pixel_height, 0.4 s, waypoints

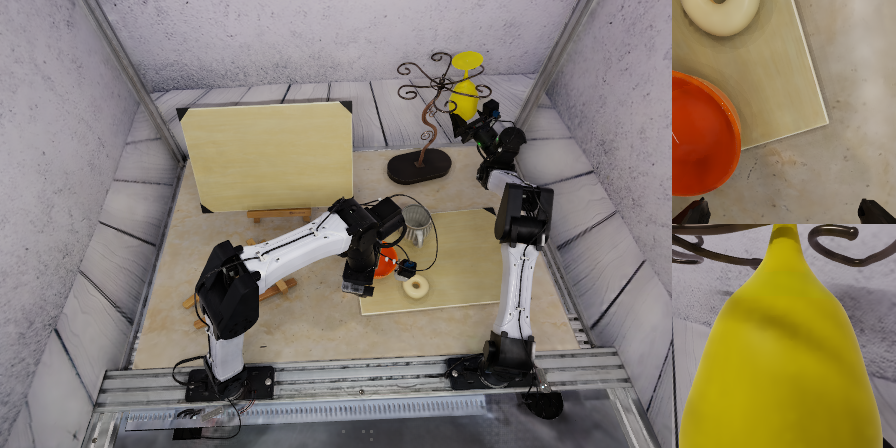R 355 662 844, -49 -28 82, 87 -19 46, 74. L 53 756 352, 15 99 0, -23 3 -97, 79. Camera 891, -2 83 55, 100 2 0

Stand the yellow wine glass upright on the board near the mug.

R459110213498501497495 L337277155497483492501
